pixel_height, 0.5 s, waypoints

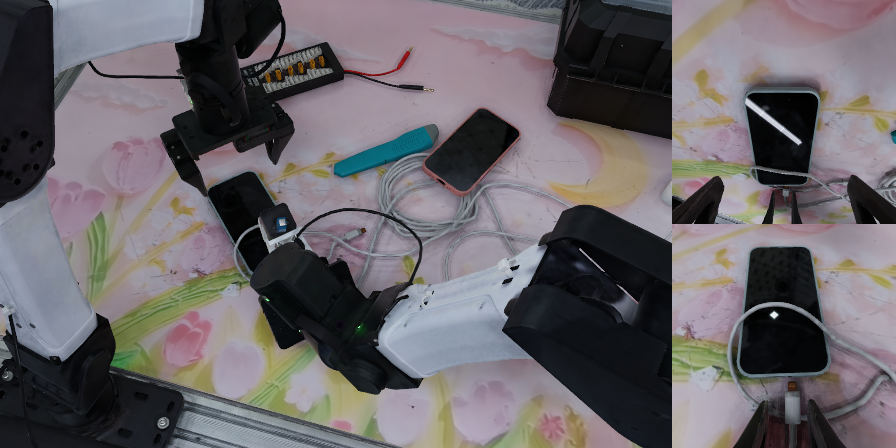R -61 701 352, -35 66 67, 88 -1 47, 25. L -126 639 470, 4 100 -8, 87 1 49, 88. Camera 720, -1 85 52, 100 1 0

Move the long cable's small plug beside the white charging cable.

R293280016500500500495 L238170081
